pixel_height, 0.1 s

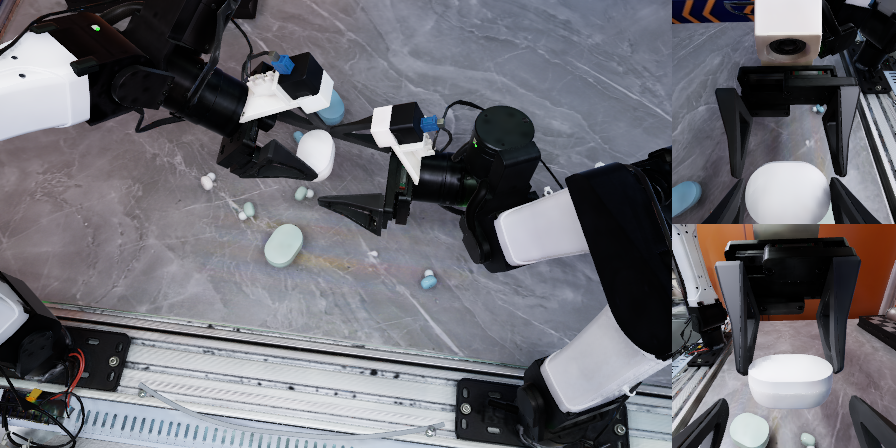R 3 557 332, -99 4 15, 15 0 99, 88. L -28 526 338, 80 59 -11, -14 1 -99, 58. Camera 701, 0 91 42, 100 0 0

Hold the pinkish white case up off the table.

R337166145500501500501 L309148176500500500495
